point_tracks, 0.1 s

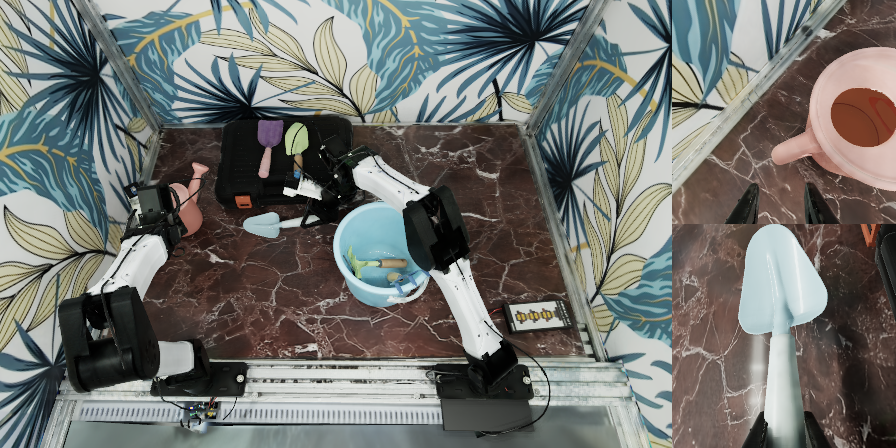R -75 -7 1007, -65 57 50, 2 -64 76, 22. L -424 12 953, -49 -5 87, 77 -50 40, 31. Camera 940, -2 -50 -87
0: (337.3, 191.9, 0.947)
1: (305.3, 226.8, 0.991)
2: (306.6, 216.0, 1.023)
10: (161.8, 232.2, 0.848)
11: (166.4, 223.6, 0.963)
12: (145.9, 234.5, 0.943)

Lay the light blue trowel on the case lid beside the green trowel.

0: (332.7, 178.1, 0.910)
1: (294.2, 202.3, 0.967)
2: (297.3, 198.3, 0.983)
10: (161.8, 232.2, 0.848)
11: (166.8, 223.4, 0.964)
12: (145.8, 234.6, 0.943)
